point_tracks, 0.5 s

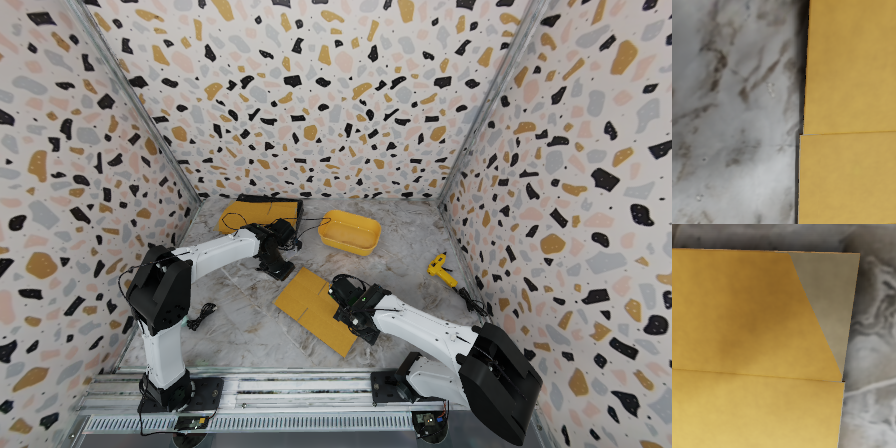R 60 306 713, -5 52 85, 83 49 -25, 81. L -182 185 811, 11 63 77, 83 37 -42, 0. Camera 791, 2 -64 -77
0: (361.3, 316.9, 0.611)
1: (341.9, 314.1, 0.726)
2: (370.0, 333.9, 0.701)
10: (272.8, 259.6, 0.719)
11: (286.0, 278.5, 0.807)
12: (281.8, 275.9, 0.816)

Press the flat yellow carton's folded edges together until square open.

0: (357.1, 320.7, 0.639)
1: (338.1, 317.5, 0.753)
2: (364.3, 337.1, 0.729)
10: (275.4, 265.5, 0.753)
11: (287.6, 283.4, 0.840)
12: (283.6, 280.7, 0.849)
